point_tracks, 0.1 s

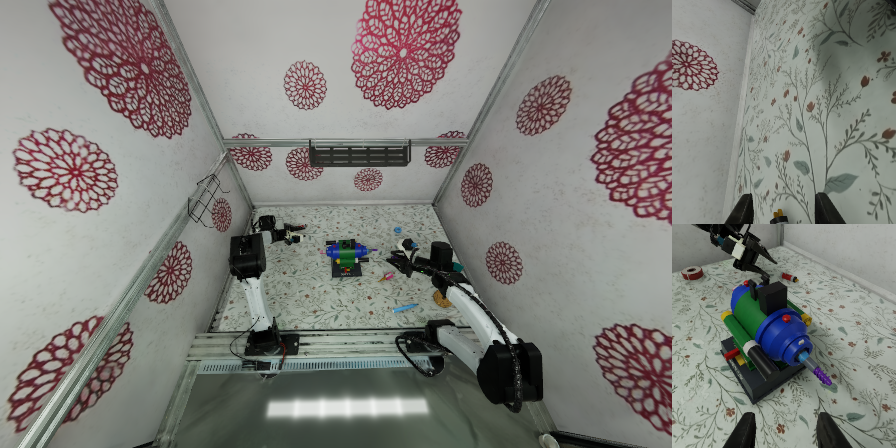R 225 133 789, -78 -16 61, 55 -63 54, 35. L -173 42 1015, 85 -10 52, -3 97 23, 36. Camera 878, 0 -65 -76
0: (423.2, 265.6, 0.716)
1: (389.2, 261.9, 0.774)
2: (394.6, 252.1, 0.804)
10: (279.6, 235.2, 0.952)
11: (302.7, 237.3, 1.022)
12: (302.6, 227.0, 1.009)

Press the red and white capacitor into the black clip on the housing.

0: (423.2, 265.7, 0.716)
1: (389.2, 262.1, 0.774)
2: (394.7, 252.1, 0.804)
10: (275.8, 231.7, 0.959)
11: (298.0, 236.7, 1.032)
12: (297.4, 226.2, 1.039)
